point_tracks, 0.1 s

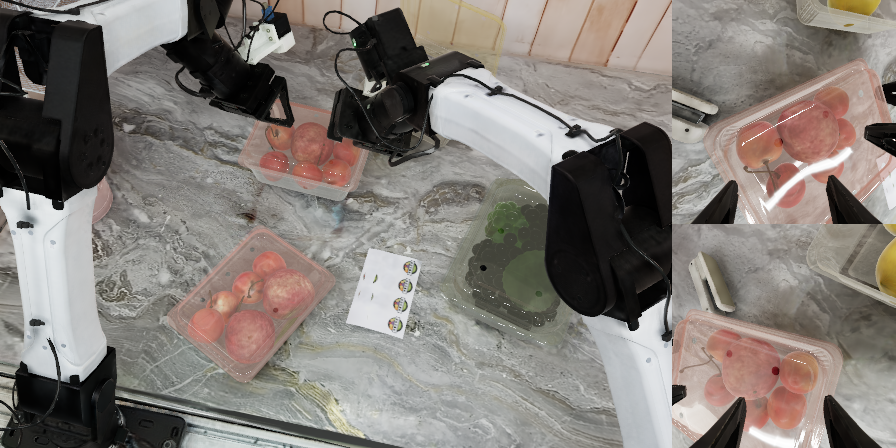R 24 -128 841, -34 7 94, 92 21 32, 59. L -94 -156 847, 48 38 79, 74 30 -60, 62. Camera 720, 1 -54 -84
0: (387.9, 114.2, 0.728)
1: (326.7, 127.1, 0.828)
2: (377.6, 141.5, 0.853)
10: (217.2, 65.1, 0.752)
11: (290.5, 120.7, 0.822)
12: (251.5, 109.8, 0.871)

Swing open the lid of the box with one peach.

0: (403.6, 108.6, 0.728)
1: (331.1, 128.4, 0.816)
2: (379.4, 137.2, 0.851)
10: (232.5, 75.9, 0.749)
11: (307.4, 123.7, 0.822)
12: (264.4, 118.0, 0.869)
